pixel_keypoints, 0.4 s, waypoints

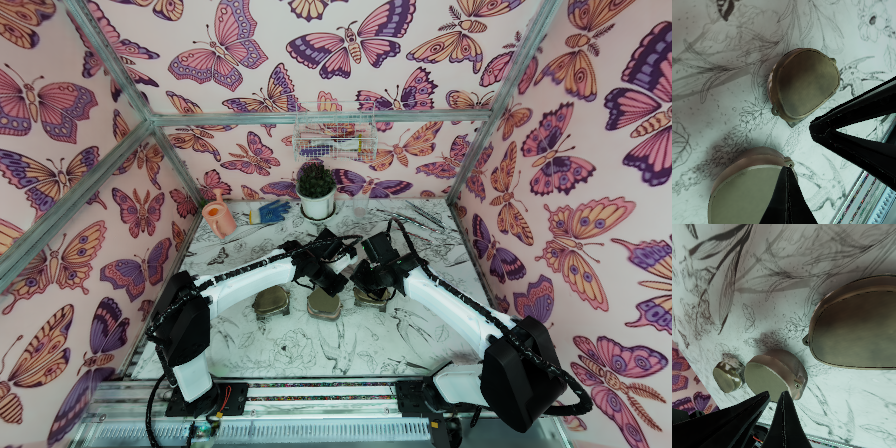R 66 181 729, -39 36 85, 75 66 7, 0. L 16 197 734, 48 53 70, 62 36 -69, 0. Camera 798, -1 -64 -77

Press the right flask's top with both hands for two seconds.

R563578530537587523542593523 L506567524526592522521587521
